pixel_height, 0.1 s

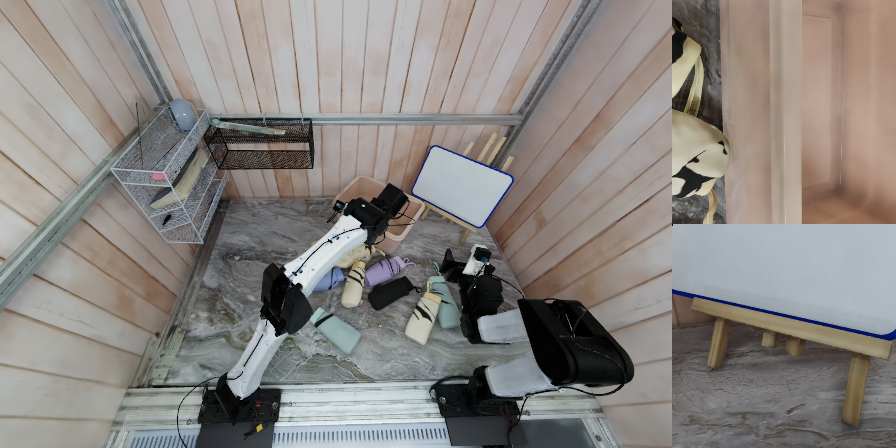R 404 671 421, 20 9 97, 98 2 -21, 85. L 102 603 494, 4 77 63, 48 -57 66, 61. Camera 800, 0 77 63, 100 0 0

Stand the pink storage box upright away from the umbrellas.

R464255130 L367223183500500500499
